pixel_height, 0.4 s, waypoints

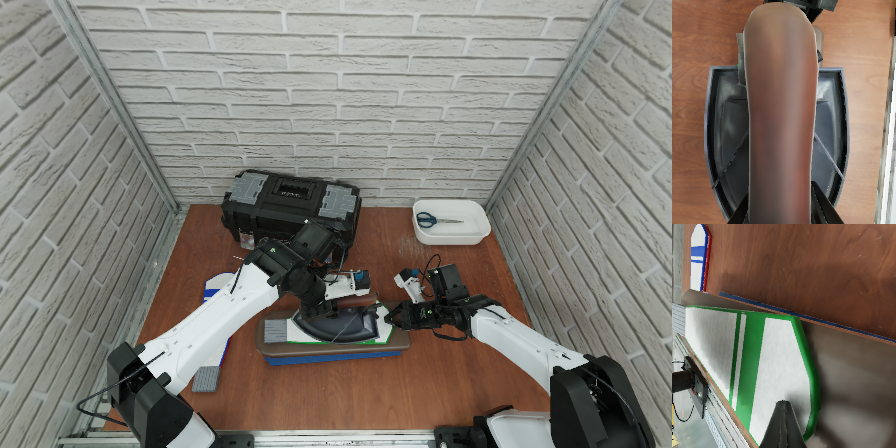R 154 768 311, -72 68 14, 69 67 26, 0. L 7 650 289, 43 90 4, 12 -1 -99, 27. Camera 864, 2 78 63, 100 -2 0

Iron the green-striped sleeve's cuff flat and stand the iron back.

R391322086497501495500 L334312185500501500473
